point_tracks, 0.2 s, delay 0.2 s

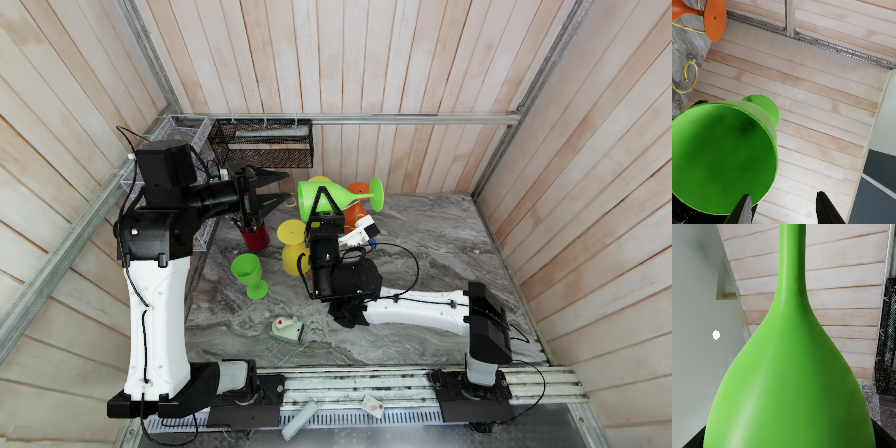R -33 -48 567, -10 -95 30, -19 31 93, 77. L -100 -71 513, 85 -26 47, 3 -85 -52, 36. Camera 882, 0 -63 -78
0: (325.4, 257.7, 0.531)
1: (323.4, 190.6, 0.522)
2: (317.2, 209.1, 0.612)
10: (215.5, 199.8, 0.457)
11: (281.7, 171.7, 0.498)
12: (283.9, 199.4, 0.528)

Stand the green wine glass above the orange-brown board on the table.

0: (325.4, 257.7, 0.531)
1: (323.0, 191.7, 0.526)
2: (317.4, 208.3, 0.608)
10: (230.2, 194.5, 0.481)
11: (293.7, 170.2, 0.520)
12: (294.7, 197.3, 0.548)
